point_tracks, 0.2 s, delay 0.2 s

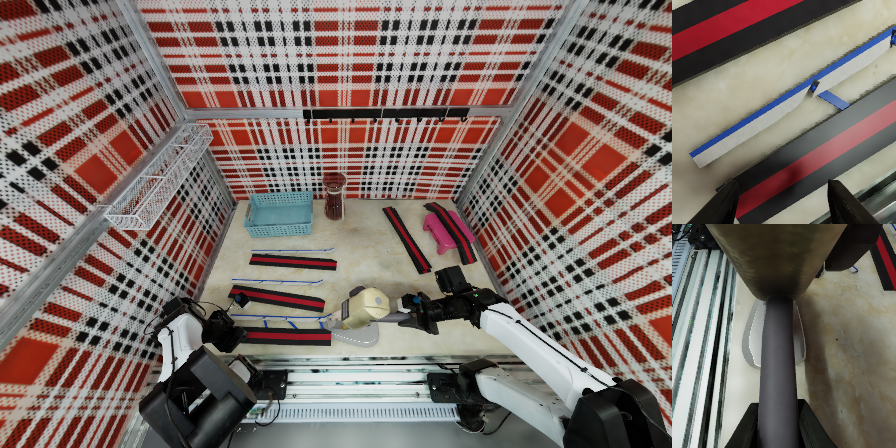R 197 284 660, -76 41 50, 4 -75 66, 24. L -315 338 702, 23 40 89, 83 39 -39, 61. Camera 798, 0 -64 -77
0: (441.5, 310.1, 0.600)
1: (402.6, 326.2, 0.646)
2: (400.3, 311.1, 0.675)
10: (209.6, 331.3, 0.595)
11: (246.0, 337.6, 0.686)
12: (229.3, 322.6, 0.718)

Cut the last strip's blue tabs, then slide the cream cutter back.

0: (441.2, 309.1, 0.599)
1: (401.3, 320.7, 0.651)
2: (400.2, 313.8, 0.664)
10: (203.0, 332.3, 0.591)
11: (238.8, 338.5, 0.685)
12: (220.4, 324.8, 0.712)
